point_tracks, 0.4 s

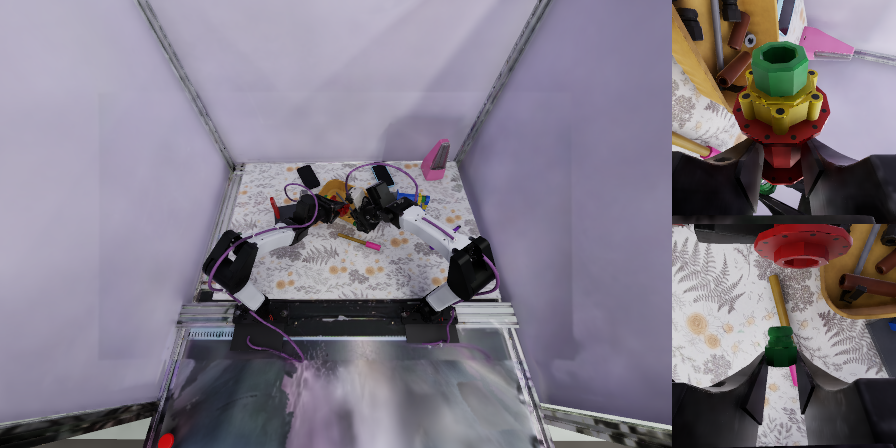R 93 5 935, -52 12 85, 58 -68 45, 27. L 16 -66 965, 55 -43 72, 23 -75 -62, 34. Camera 958, -2 -51 -86
0: (381.9, 221.4, 0.834)
1: (357.2, 229.7, 0.925)
2: (363.8, 221.2, 0.946)
10: (322.0, 220.0, 0.878)
11: (341.7, 201.6, 0.948)
12: (338.5, 212.4, 0.981)

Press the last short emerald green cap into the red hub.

0: (376.7, 214.1, 0.832)
1: (354.2, 217.8, 0.931)
2: (357.3, 214.3, 0.939)
10: (322.0, 220.0, 0.878)
11: (340.7, 205.0, 0.958)
12: (339.5, 209.1, 0.971)
